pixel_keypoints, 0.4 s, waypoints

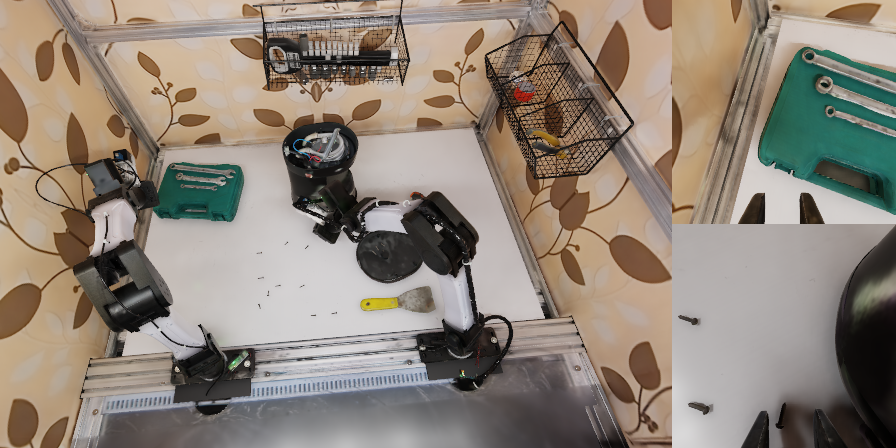R -52 11 1076, -51 16 84, 40 -82 40, 26. L -507 -82 975, -17 -21 96, 97 -23 13, 19. Camera 956, -2 -52 -86

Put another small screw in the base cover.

R503500511479522509487500512 L294464500317453500305456501
